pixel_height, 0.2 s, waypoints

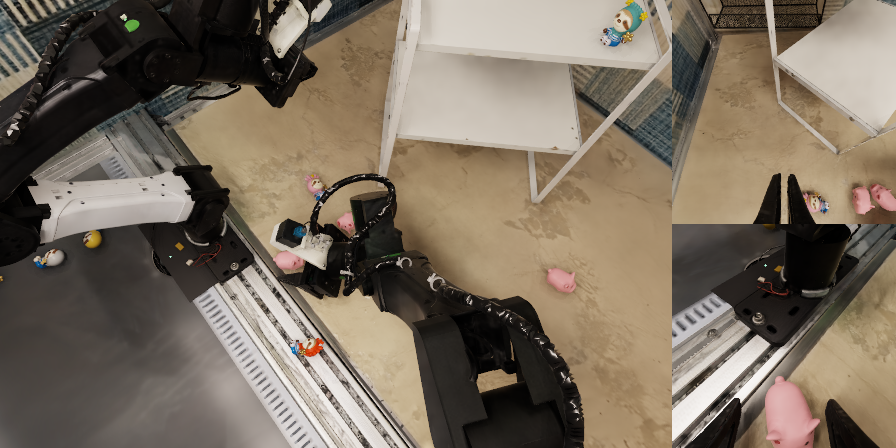R -74 677 250, -83 52 20, 22 -2 97, 63. L -39 460 457, 61 62 49, 62 2 -79, 3. Camera 700, 0 91 42, 100 0 0

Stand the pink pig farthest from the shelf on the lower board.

R290259019501499499501 L313059257503502493499
